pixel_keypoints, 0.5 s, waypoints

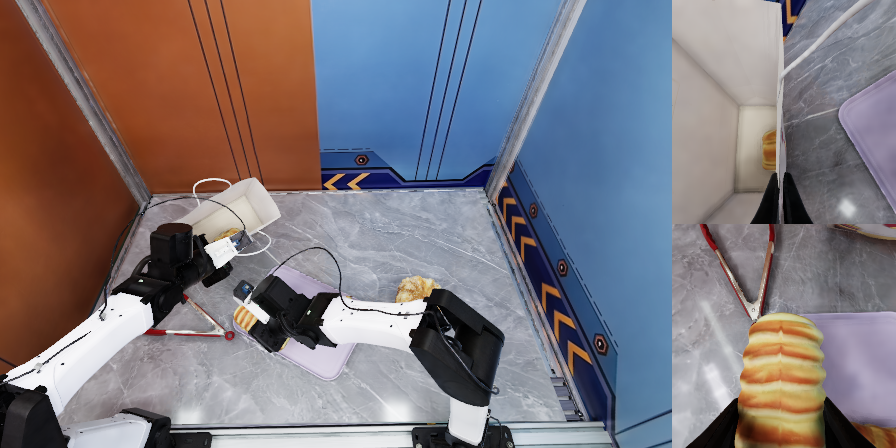R -162 222 815, -56 25 79, 50 -67 56, 58. L -248 56 833, 28 -27 92, 50 86 9, 2. Camera 863, -1 -66 -75

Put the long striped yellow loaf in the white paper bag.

R473679302426687328451641328 L376615523404571515401562512
